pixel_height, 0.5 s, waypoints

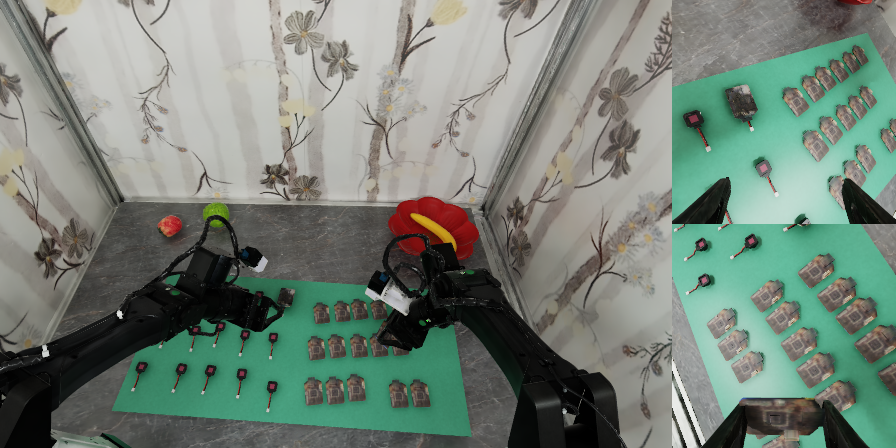R 135 733 367, -52 85 9, 48 20 86, 51. L -127 735 417, 57 73 37, 79 -36 -50, 83. Camera 874, 3 74 67, 100 -4 0

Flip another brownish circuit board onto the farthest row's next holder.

R354324201481522550489 L261313195537529471501
